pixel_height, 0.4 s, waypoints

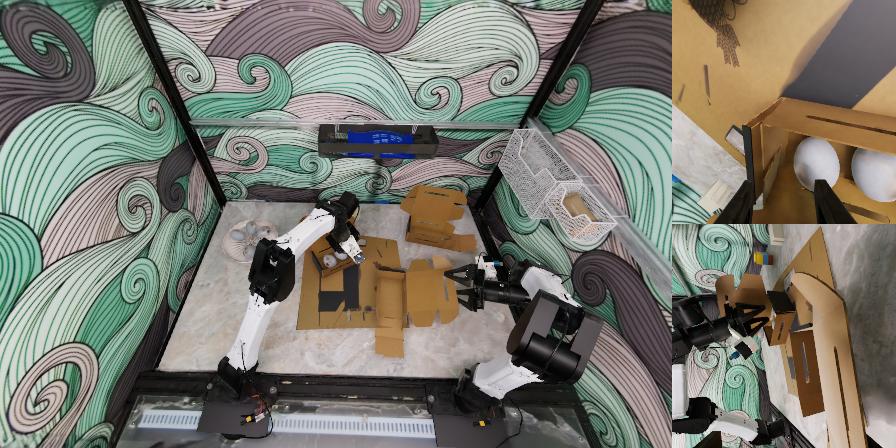R 329 722 390, -83 39 40, 33 92 -19, 92. L 37 793 580, 24 95 18, -81 30 -50, 42. Camera 882, -1 76 65, 100 1 0

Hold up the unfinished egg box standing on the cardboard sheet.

R441273211502501500501 L354248064499500495499
